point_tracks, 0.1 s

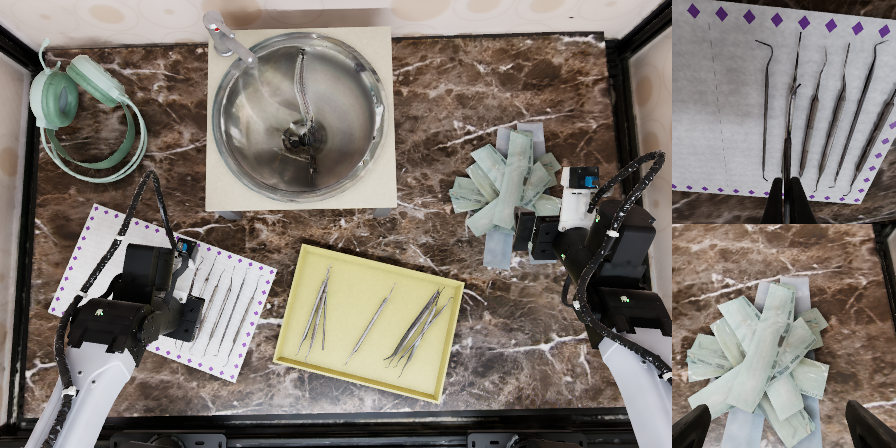R 345 -20 775, 0 -52 85, 100 -3 -2, 94. L -256 143 807, 1 10 100, 97 25 -4, 3. Camera 885, -2 -13 -99
0: (581.3, 254.3, 0.672)
1: (513.8, 212.7, 0.776)
2: (584.8, 210.9, 0.773)
10: (156.7, 315.7, 0.687)
11: (190.8, 310.8, 0.806)
12: (177.6, 307.2, 0.807)

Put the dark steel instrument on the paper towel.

0: (581.4, 254.3, 0.672)
1: (513.8, 212.7, 0.776)
2: (584.7, 210.9, 0.774)
10: (137.9, 311.3, 0.687)
11: (175.8, 304.0, 0.806)
12: (164.7, 300.2, 0.807)
